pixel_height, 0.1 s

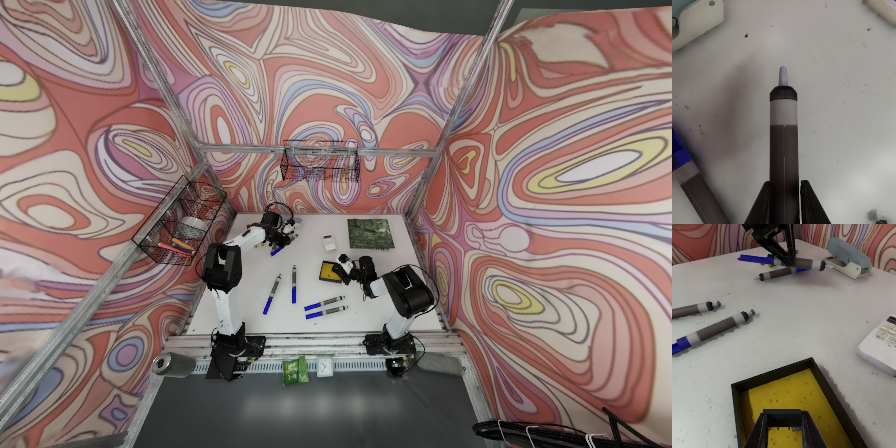R 19 841 444, -82 35 45, 49 4 87, 24. L -240 846 601, 29 88 37, 80 -1 -60, 18. Camera 921, 2 75 66, 100 -3 0

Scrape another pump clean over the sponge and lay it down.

R335267089503498502476 L282235068509444496482
